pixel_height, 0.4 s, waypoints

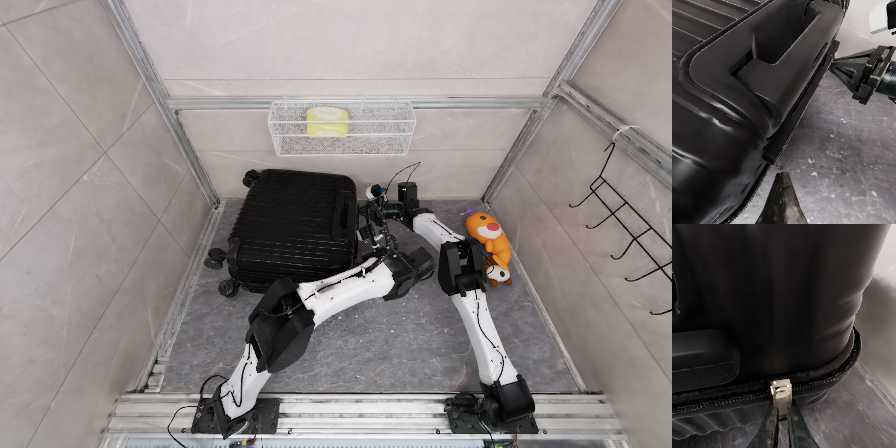R 87 714 659, -94 25 24, 25 0 97, 8. L 76 631 404, -32 57 76, 91 -4 41, 0. Camera 802, 0 77 64, 100 0 0

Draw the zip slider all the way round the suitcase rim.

R360211088500500500492 L360255173502498507500
